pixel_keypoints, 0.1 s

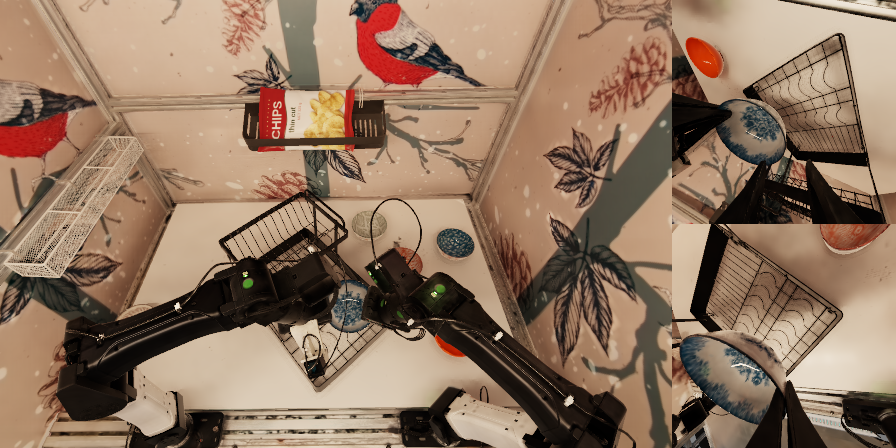R 83 197 708, -28 33 90, 92 37 15, 5. L -37 186 661, 31 34 89, -92 35 18, 39. Camera 882, -2 -64 -77

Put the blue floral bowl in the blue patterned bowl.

R576616517549621519556627515 L454625492464640495493626494
